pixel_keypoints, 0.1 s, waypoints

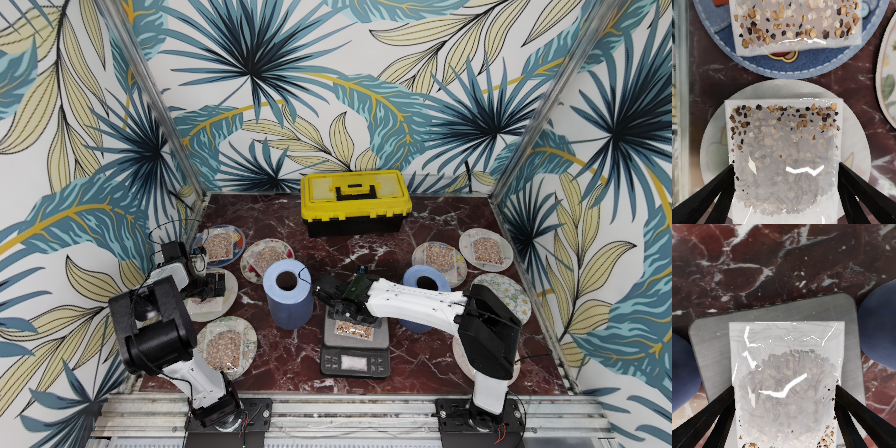R 55 244 845, 7 34 94, 98 15 -13, 93. L -393 202 932, -3 34 94, 99 -8 7, 93. Camera 880, 1 -62 -78

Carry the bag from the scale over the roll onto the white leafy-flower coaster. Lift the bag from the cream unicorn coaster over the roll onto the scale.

R519625504499624505542637502 L356589500393595500352601500
